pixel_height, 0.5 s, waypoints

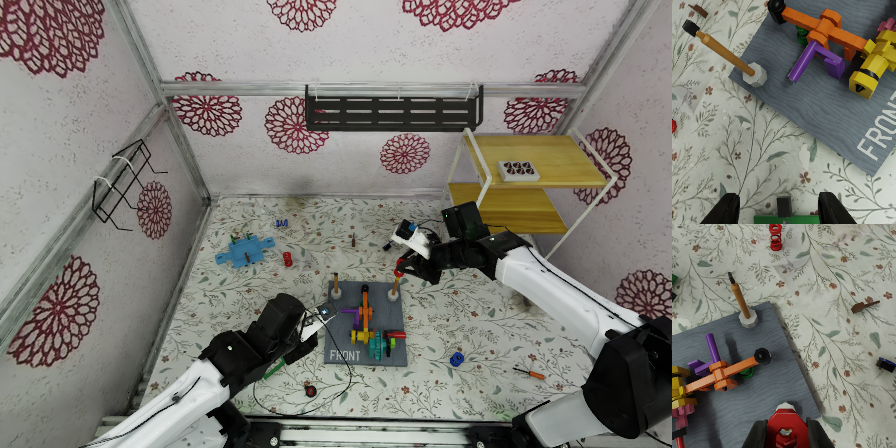R 158 639 414, -65 71 29, 42 1 91, 24. L -73 694 285, 35 75 56, 51 35 -79, 43. Camera 833, -1 76 65, 100 1 0

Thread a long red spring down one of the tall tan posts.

R404265187499501499476 L307325139500500500499
